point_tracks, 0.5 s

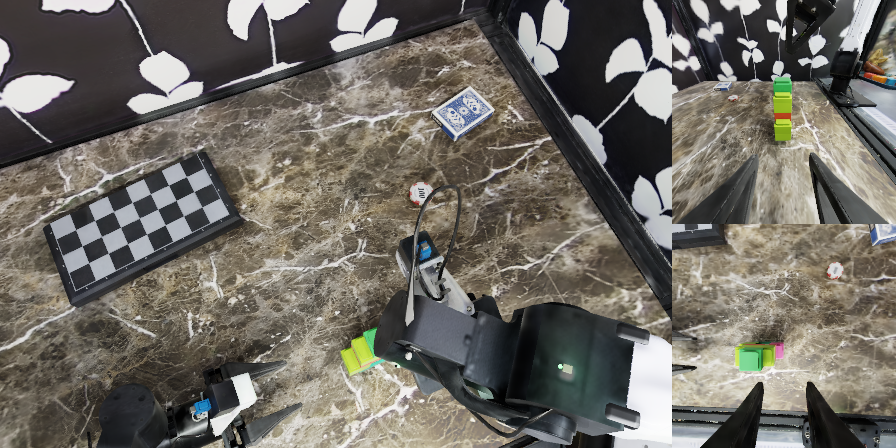R 107 119 576, -15 1 99, 92 -37 14, 42. L -67 209 644, 91 -30 28, 39 84 -37, 52. Camera 759, -1 -39 -92
0: (472.5, 353.4, 0.457)
1: (404.6, 338.3, 0.572)
2: (452.7, 316.8, 0.580)
10: (190.9, 425.5, 0.611)
11: (293.8, 414.6, 0.630)
12: (274.0, 360.4, 0.657)

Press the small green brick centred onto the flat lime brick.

done
